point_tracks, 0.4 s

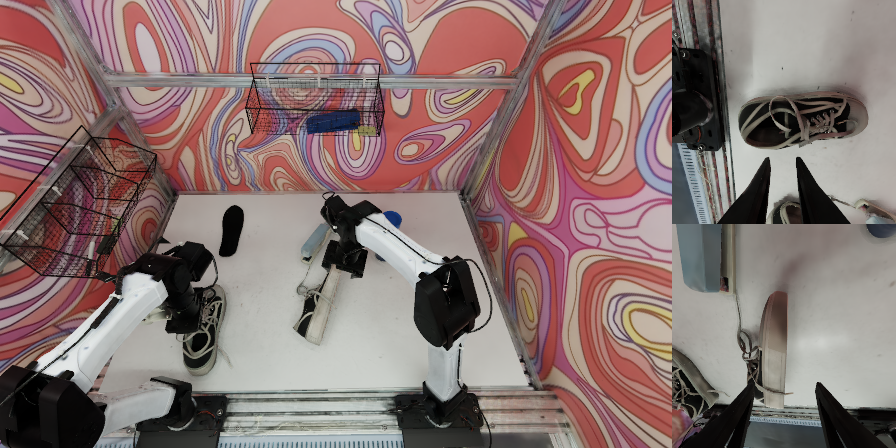R 13 131 842, -16 60 79, 96 28 -2, 59. L -349 244 754, -15 64 75, -12 -77 63, 25. Camera 873, 0 -63 -78
0: (349.3, 248.3, 0.748)
1: (327.0, 267.8, 0.843)
2: (354.8, 276.0, 0.841)
10: (182.3, 301.7, 0.664)
11: (194.8, 315.1, 0.769)
12: (191.7, 333.0, 0.740)

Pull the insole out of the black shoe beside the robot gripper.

0: (327.4, 256.5, 0.726)
1: (305.5, 276.3, 0.812)
2: (320.2, 281.2, 0.819)
10: (182.3, 301.7, 0.664)
11: (194.7, 315.1, 0.769)
12: (191.6, 333.1, 0.740)
